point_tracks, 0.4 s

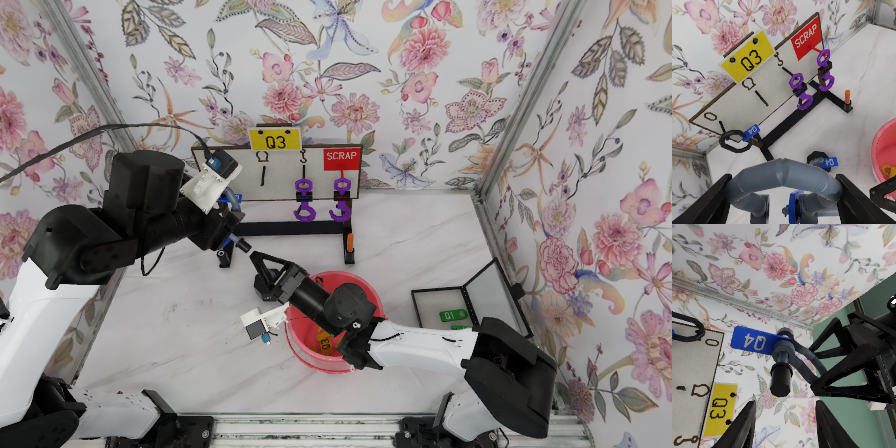R -137 64 635, -79 -61 8, 2 -15 -99, 43. L -197 -35 602, 28 -26 93, 78 63 -5, 75. Camera 880, 1 -64 -77
0: (312.6, 300.0, 0.626)
1: (263.9, 259.9, 0.666)
2: (257.2, 258.0, 0.604)
10: (172.6, 221.0, 0.491)
11: (242.8, 220.7, 0.600)
12: (201.2, 186.4, 0.605)

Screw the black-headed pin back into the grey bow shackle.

0: (311.2, 300.8, 0.630)
1: (263.0, 260.2, 0.669)
2: (256.7, 258.7, 0.607)
10: (173.8, 221.0, 0.492)
11: (234.8, 213.5, 0.601)
12: (211.7, 194.2, 0.605)
